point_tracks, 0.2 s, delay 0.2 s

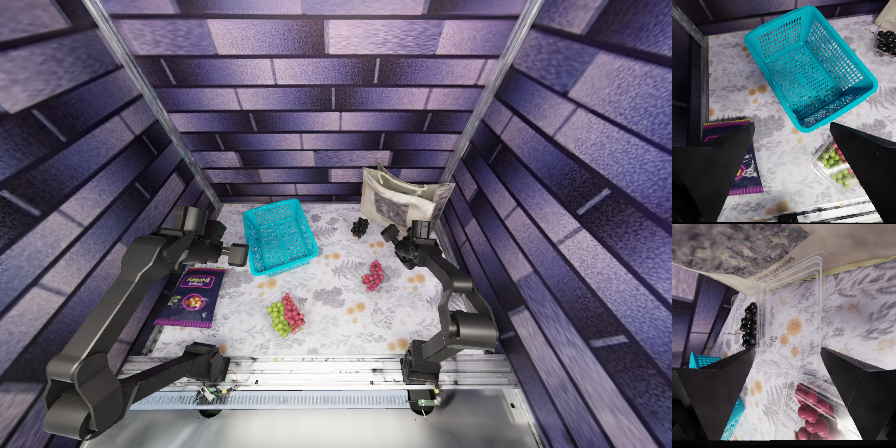R 225 86 836, -26 -3 97, 62 76 19, 76. L -333 89 638, 8 15 99, 99 11 -10, 86. Camera 795, 0 -64 -77
0: (408.6, 249.2, 0.720)
1: (384.2, 236.2, 0.827)
2: (397.5, 253.6, 0.845)
10: (201.5, 251.9, 0.519)
11: (245.4, 254.5, 0.633)
12: (213.7, 250.3, 0.643)

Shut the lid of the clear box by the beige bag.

0: (413.1, 256.2, 0.721)
1: (389.0, 239.9, 0.825)
2: (399.7, 258.4, 0.846)
10: (201.5, 251.9, 0.519)
11: (245.5, 254.6, 0.633)
12: (213.6, 250.3, 0.643)
